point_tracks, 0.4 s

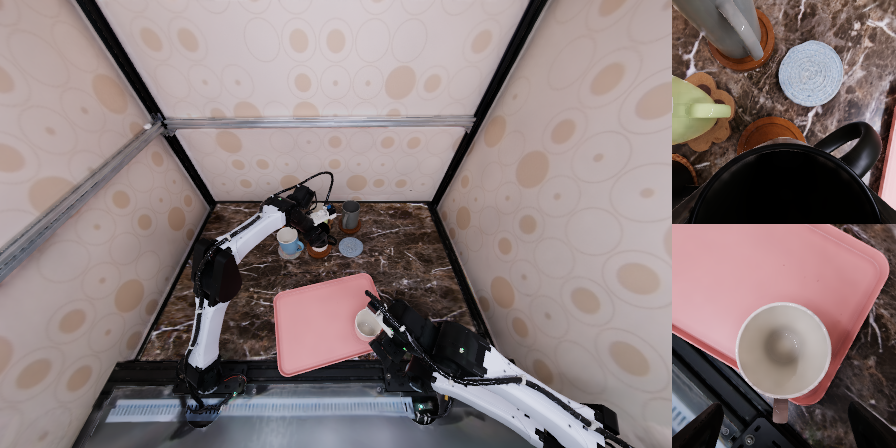R 134 307 613, -34 30 89, 72 -53 45, 95. L -64 37 835, 43 37 82, 45 70 -55, 87. Camera 798, 0 -64 -77
0: (410.1, 339.3, 0.506)
1: (369.9, 347.8, 0.587)
2: (394.9, 317.3, 0.639)
10: (302.3, 221.7, 0.737)
11: (325.5, 243.9, 0.806)
12: (314.0, 223.9, 0.865)

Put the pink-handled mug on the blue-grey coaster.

0: (395.0, 333.1, 0.552)
1: (359.4, 341.7, 0.633)
2: (383.5, 313.3, 0.686)
10: (304.2, 225.7, 0.789)
11: (324.6, 245.7, 0.859)
12: (315.9, 229.6, 0.912)
